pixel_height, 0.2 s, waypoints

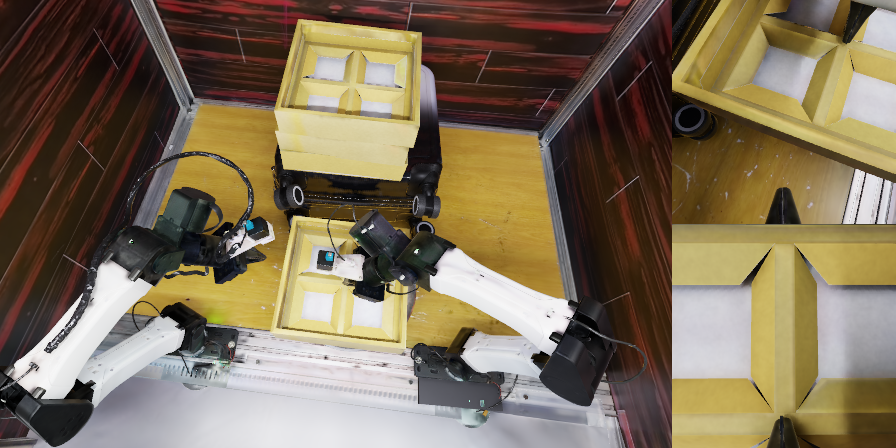R 37 763 258, -49 87 6, 13 0 99, 0. L -146 704 289, 68 71 18, 26 0 -97, 0. Camera 914, 1 89 46, 100 -1 0

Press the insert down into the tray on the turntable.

R354287127496503489500 L260257210499500500500
